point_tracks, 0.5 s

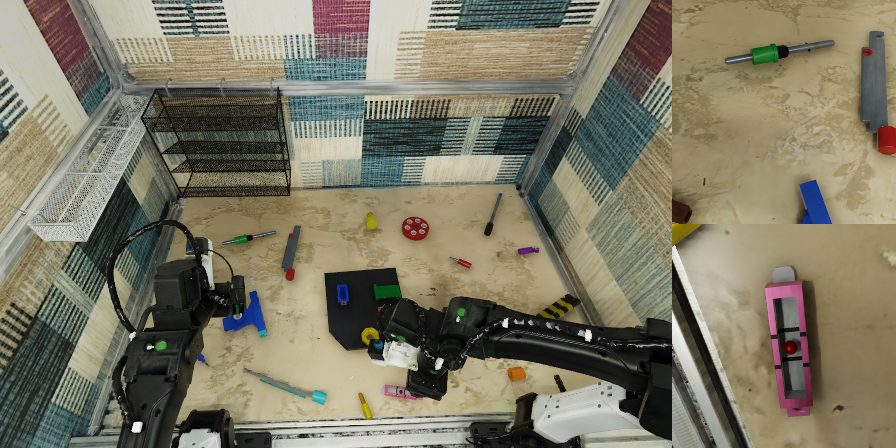R 163 310 745, -12 66 74, 26 -70 66, 55. L -241 116 743, -3 -25 97, 100 -4 2, 94. Camera 872, -1 -65 -76
0: (436.9, 354.9, 0.656)
1: (415.1, 397.5, 0.720)
2: (419.4, 360.9, 0.770)
10: (195.4, 310.4, 0.627)
11: (244.1, 281.0, 0.744)
12: (186.6, 283.2, 0.742)

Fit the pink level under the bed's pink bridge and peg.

0: (415.5, 361.1, 0.685)
1: (406.1, 402.0, 0.751)
2: (407.0, 365.2, 0.799)
10: (195.4, 310.4, 0.627)
11: (244.1, 281.0, 0.744)
12: (186.7, 283.3, 0.742)
